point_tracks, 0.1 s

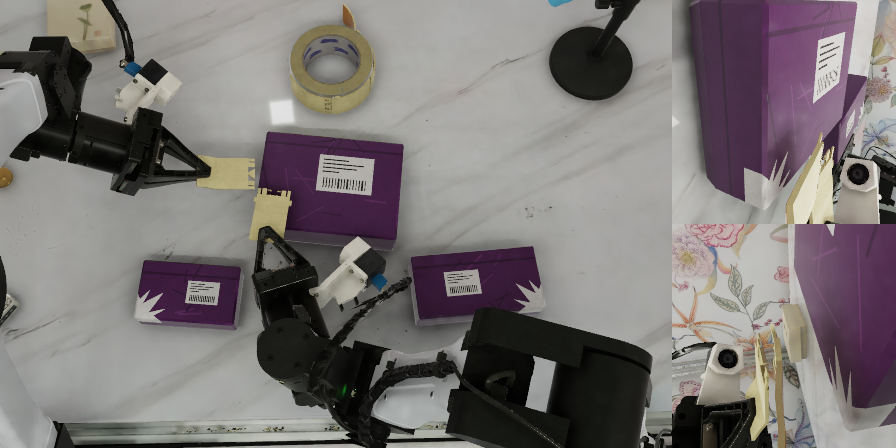R -79 16 805, -33 -81 48, -3 51 86, 2. L -159 -62 819, 88 23 41, 47 -28 -84, 1. Camera 851, 0 -35 -94
0: (299.5, 330.7, 0.748)
1: (266.7, 233.3, 0.796)
2: (267.7, 242.6, 0.815)
10: (94.3, 142.0, 0.769)
11: (202.3, 167.8, 0.810)
12: (196.7, 174.1, 0.828)

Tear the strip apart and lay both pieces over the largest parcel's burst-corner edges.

0: (299.7, 329.0, 0.752)
1: (267.0, 232.6, 0.801)
2: (267.8, 241.3, 0.818)
10: (94.3, 142.0, 0.769)
11: (202.1, 168.0, 0.811)
12: (196.8, 173.9, 0.828)
